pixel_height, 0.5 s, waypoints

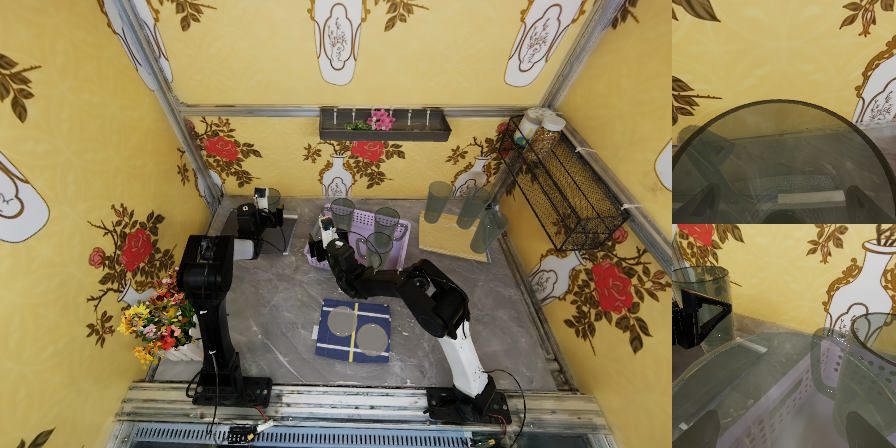R -52 749 571, -37 19 91, 93 0 38, 80. L -247 762 711, 16 24 96, 98 3 -17, 79. Camera 883, -1 78 63, 100 1 0

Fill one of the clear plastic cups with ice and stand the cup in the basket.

R324237119498502499499 L271207108498501497487
